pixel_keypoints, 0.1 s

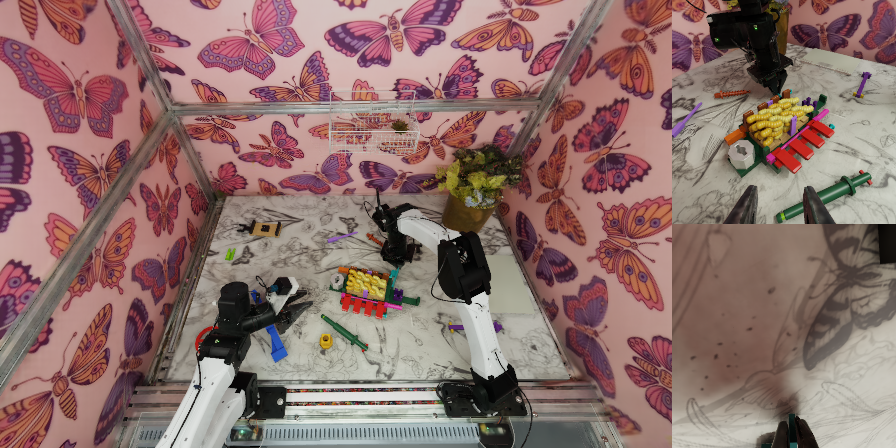R 215 142 994, 20 67 71, 90 16 -40, 3. L -80 194 751, 83 -21 51, 51 66 -55, 32. Camera 885, -2 -63 -78

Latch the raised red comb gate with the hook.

R561527493561560491565561495 L425638500473622503466602497
